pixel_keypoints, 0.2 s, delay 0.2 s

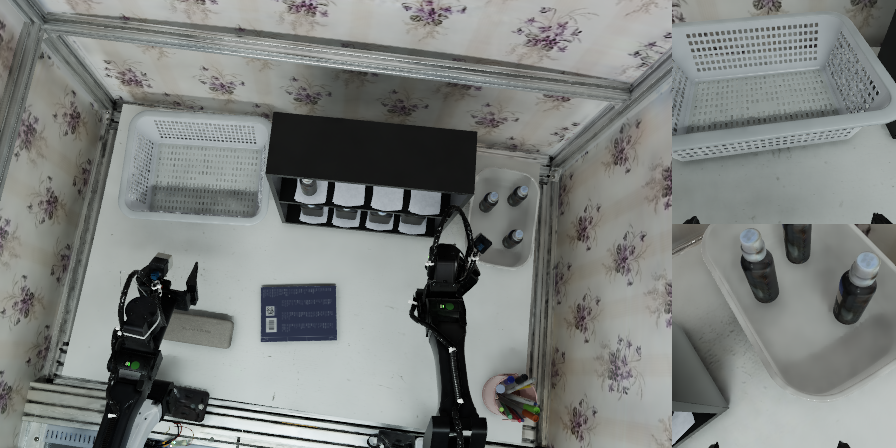R 283 73 1354, 45 -39 80, 74 67 -10, 50. L -339 87 1297, 17 -77 61, 98 19 -4, 74. Camera 1481, 1 -23 -97

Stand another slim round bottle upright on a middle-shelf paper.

R635565516641525519659556518 L323632500363566500324554500
